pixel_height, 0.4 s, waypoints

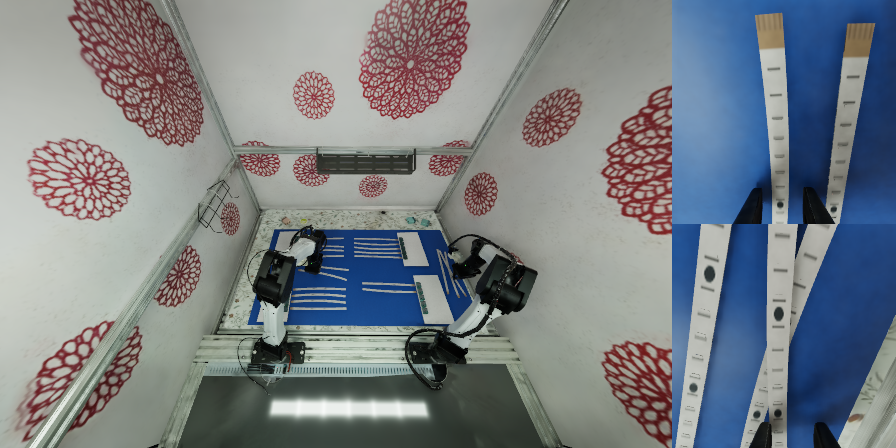R 589 858 400, 2 100 2, 99 -3 17, 23. L -103 862 434, 0 100 0, 18 0 98, 23. Camera 881, 0 76 65, 100 0 0

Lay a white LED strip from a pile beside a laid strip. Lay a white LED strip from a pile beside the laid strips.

R456278016497499502501 L315271014501500500501
